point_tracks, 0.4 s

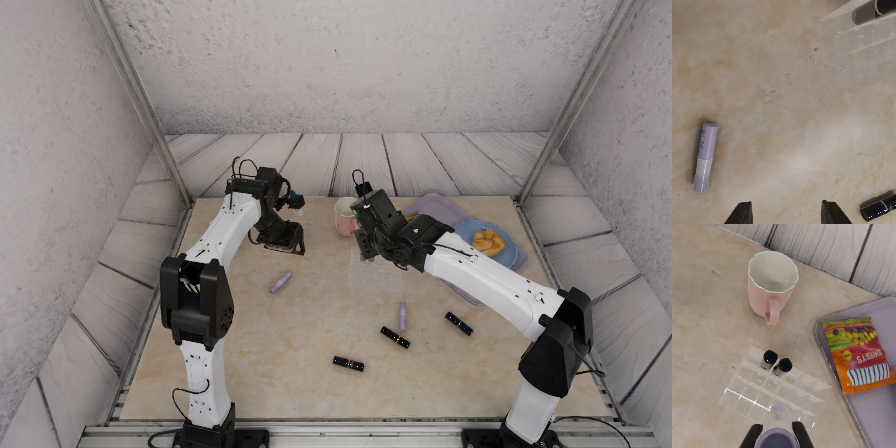R 88 17 816, -8 -11 99, 93 -36 3, 15. L -105 65 901, 37 52 77, 86 11 -49, 34. Camera 887, 0 -66 -75
0: (385.7, 239.4, 0.697)
1: (367.2, 234.1, 0.815)
2: (381.5, 228.6, 0.816)
10: (270.2, 224.9, 0.809)
11: (303.4, 251.2, 0.887)
12: (286.1, 248.1, 0.914)

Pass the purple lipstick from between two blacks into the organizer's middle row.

0: (382.7, 234.4, 0.738)
1: (368.8, 232.5, 0.857)
2: (377.0, 231.4, 0.859)
10: (267.3, 240.7, 0.863)
11: (291.4, 265.9, 0.951)
12: (276.2, 257.4, 0.975)
